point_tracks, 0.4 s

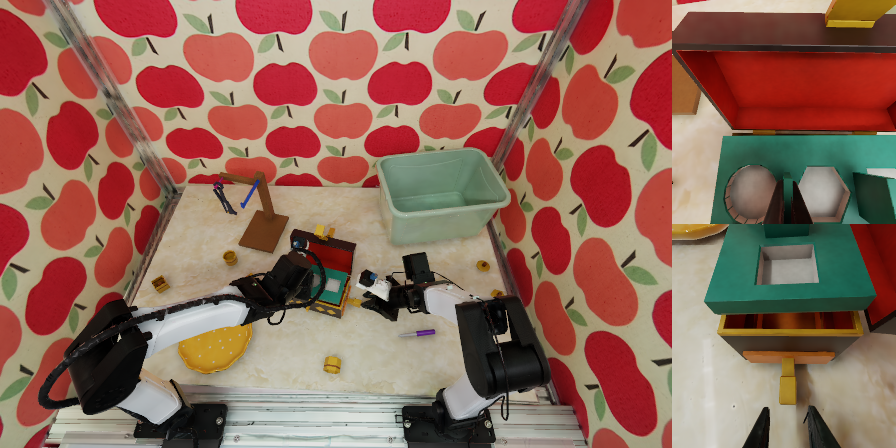R 83 211 884, -73 24 64, 27 -75 60, 28. L -90 132 861, 22 -13 97, 96 21 -19, 5. Camera 885, -1 -61 -79
0: (404.2, 296.6, 0.807)
1: (364.4, 308.9, 0.870)
2: (368.2, 293.2, 0.898)
10: (285.8, 288.1, 0.744)
11: (306.8, 274.6, 0.858)
12: (298.0, 272.4, 0.863)

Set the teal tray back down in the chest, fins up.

0: (404.2, 296.7, 0.807)
1: (364.4, 309.0, 0.870)
2: (368.2, 293.3, 0.898)
10: (287.3, 287.2, 0.750)
11: (307.2, 274.9, 0.864)
12: (300.3, 273.0, 0.868)
